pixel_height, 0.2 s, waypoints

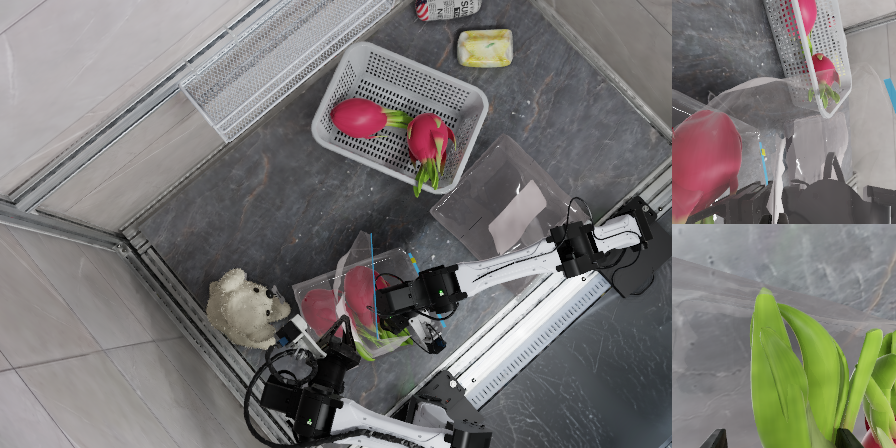R 130 1307 -29, -26 91 -33, -75 -41 -52, 56. L 15 1112 -32, 26 51 82, 48 -81 35, 2. Camera 1351, 0 99 14, 100 0 0

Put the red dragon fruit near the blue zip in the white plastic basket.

R390323041499499502501 L344322239500500500498
